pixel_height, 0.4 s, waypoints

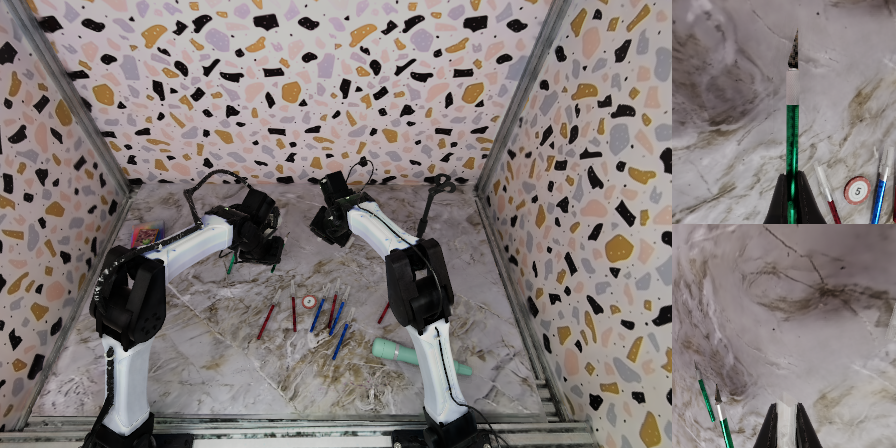R -28 792 628, -34 87 36, 82 46 -34, 11. L -149 806 558, 28 92 26, 95 -21 -24, 7. Camera 877, 1 76 64, 100 -1 0

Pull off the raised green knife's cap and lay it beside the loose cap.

R346246058484502474489 L272255050502484521493
